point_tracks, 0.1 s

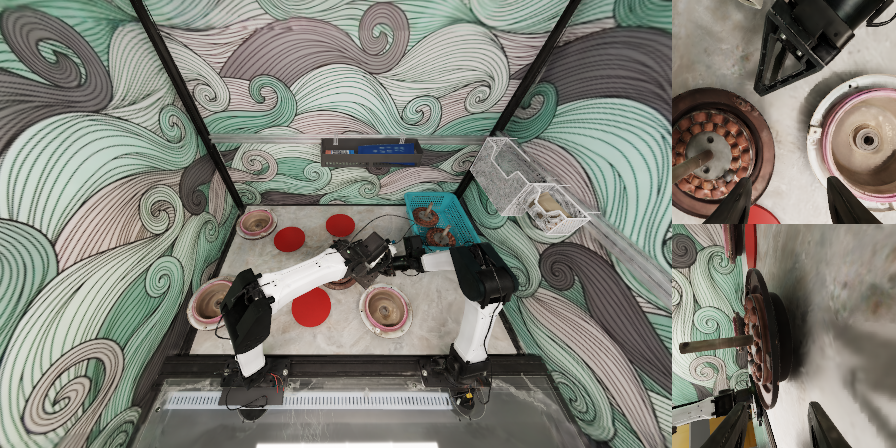R 145 172 829, -93 17 32, 35 60 72, 40. L 97 172 704, 26 36 90, 68 59 -43, 56. Camera 795, 0 -65 -76
0: (402.0, 262.9, 0.791)
1: (369.8, 262.7, 0.807)
2: (373.2, 269.4, 0.851)
10: (358.4, 267.6, 0.597)
11: (372.1, 281.2, 0.688)
12: (355.9, 266.0, 0.721)

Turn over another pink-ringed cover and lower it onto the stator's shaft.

0: (400.9, 263.1, 0.791)
1: (368.9, 263.4, 0.802)
2: (371.9, 270.3, 0.845)
10: (345.7, 262.7, 0.595)
11: (356.6, 279.5, 0.688)
12: (340.1, 264.7, 0.717)
